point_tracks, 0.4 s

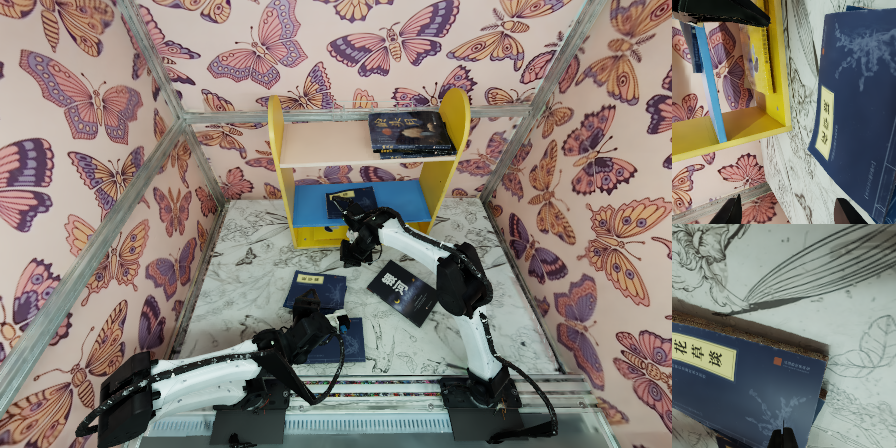R 32 134 912, -38 58 72, 92 24 29, 0. L -69 216 795, 12 -41 90, -5 90 42, 48. Camera 883, -2 -64 -77
0: (362.3, 245.8, 0.826)
1: (343.1, 264.4, 0.909)
2: (348.7, 265.6, 0.915)
10: (302.2, 331.6, 0.687)
11: (311.5, 308.8, 0.809)
12: (311.9, 290.0, 0.780)

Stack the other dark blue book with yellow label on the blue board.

0: (359.2, 246.9, 0.827)
1: (340.2, 266.2, 0.908)
2: (345.8, 267.5, 0.914)
10: (301.0, 334.3, 0.690)
11: (309.2, 311.8, 0.813)
12: (310.3, 292.7, 0.785)
